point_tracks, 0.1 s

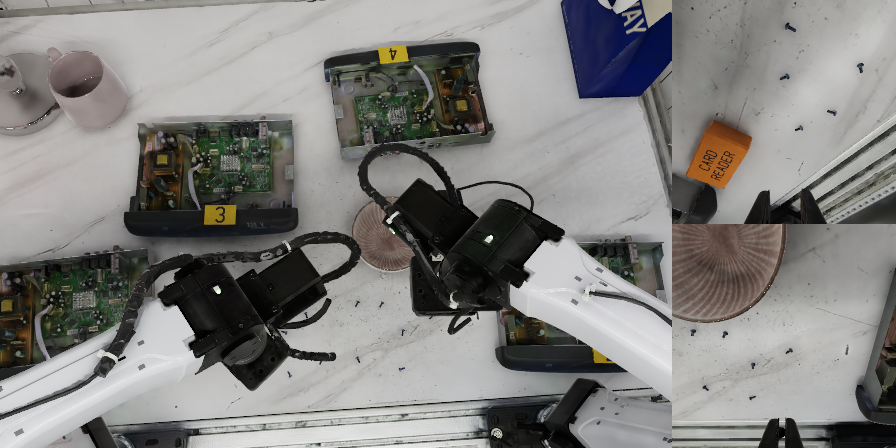R 135 93 723, -2 30 95, 100 -1 2, 4. L -109 159 721, -2 34 94, 72 66 -22, 19. Camera 833, 0 -32 -95
0: (463.6, 276.6, 0.609)
1: (432.4, 296.5, 0.723)
2: (451.1, 296.3, 0.724)
10: (237.3, 334.3, 0.608)
11: (261.0, 359.6, 0.717)
12: (240.4, 338.1, 0.725)

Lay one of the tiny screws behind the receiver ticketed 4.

0: (456.3, 212.9, 0.637)
1: (431.9, 245.4, 0.750)
2: (446.9, 243.9, 0.750)
10: (246.0, 346.1, 0.637)
11: (263.6, 370.2, 0.745)
12: (254.0, 343.2, 0.756)
